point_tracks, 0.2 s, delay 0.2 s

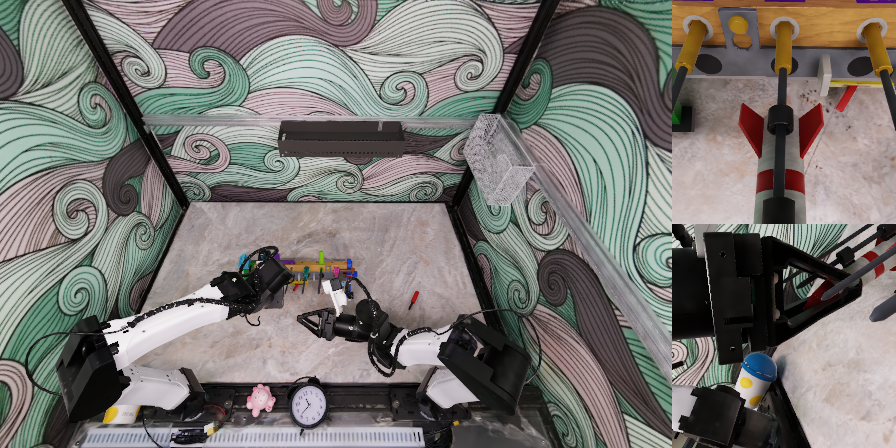R -83 243 750, -97 -10 23, 21 17 96, 35. L -186 195 824, -1 15 99, 100 -1 1, 19. Camera 896, 1 -65 -76
0: (349.4, 326.3, 0.723)
1: (300.5, 319.4, 0.724)
2: (307.3, 316.3, 0.777)
10: (260.0, 297.0, 0.705)
11: (277.3, 292.7, 0.824)
12: (263.5, 292.8, 0.824)

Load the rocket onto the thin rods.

0: (349.4, 326.3, 0.723)
1: (300.4, 319.6, 0.724)
2: (307.3, 316.4, 0.778)
10: (261.5, 293.8, 0.718)
11: (275.2, 289.9, 0.837)
12: (268.2, 289.9, 0.836)
